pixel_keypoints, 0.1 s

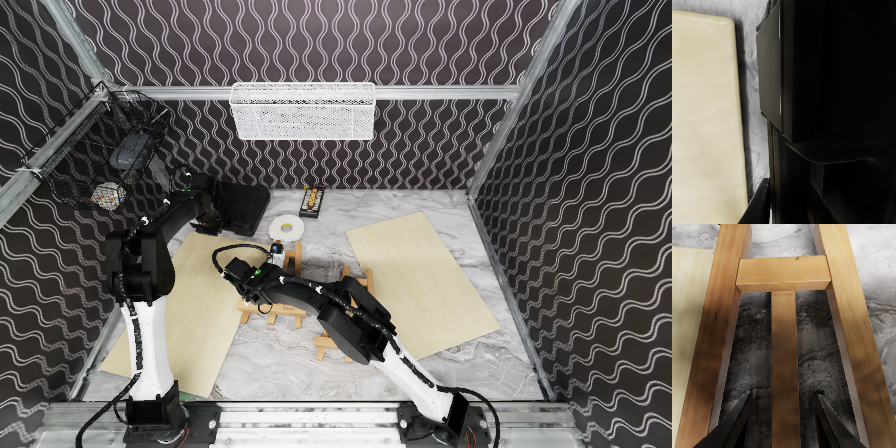R -170 173 864, 5 6 100, 99 10 -6, 45. L -396 6 976, -10 27 96, 18 -94 28, 24. Camera 800, 0 -63 -78

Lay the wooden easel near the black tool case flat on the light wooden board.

R433598507436587506454590506 L372486501386495499383509502
